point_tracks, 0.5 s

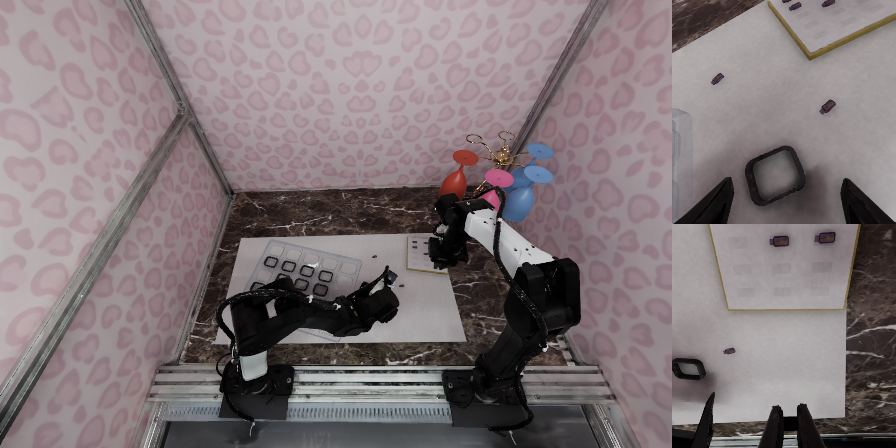R 311 125 848, -3 64 77, 98 16 -9, 12. L 142 222 888, 40 -14 91, 81 51 -28, 75. Camera 887, -5 -61 -79
0: (452.5, 242.1, 0.756)
1: (433.1, 264.4, 0.850)
2: (443.9, 266.2, 0.847)
10: (369.8, 309.8, 0.779)
11: (393.9, 302.7, 0.874)
12: (368.1, 285.5, 0.901)

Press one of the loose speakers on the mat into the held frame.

0: (452.4, 242.0, 0.756)
1: (435.1, 264.8, 0.849)
2: (441.8, 265.9, 0.847)
10: (375.9, 316.6, 0.785)
11: (396.4, 291.8, 0.876)
12: (366.2, 286.3, 0.898)
